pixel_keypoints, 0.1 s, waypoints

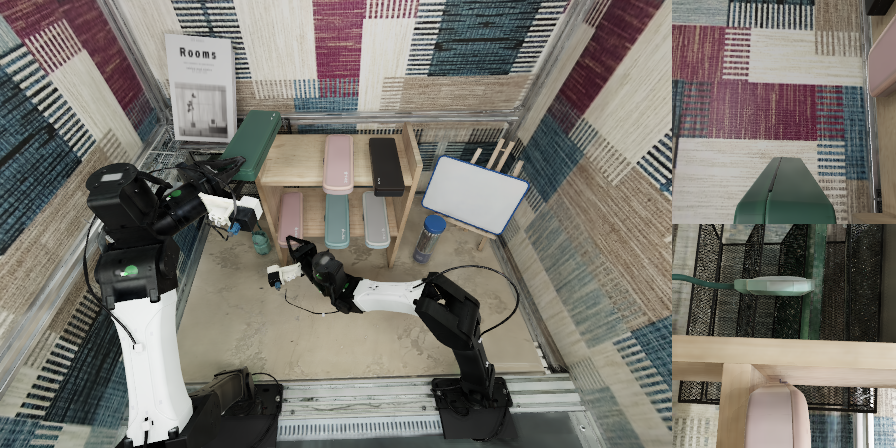R -131 53 818, -63 -58 52, -5 -63 -77, 19. L -171 -99 508, 62 -61 49, 1 63 77, 26. Camera 904, -1 -62 -79

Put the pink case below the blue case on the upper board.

R479566483455526474454520492 L346477500407425480404411521
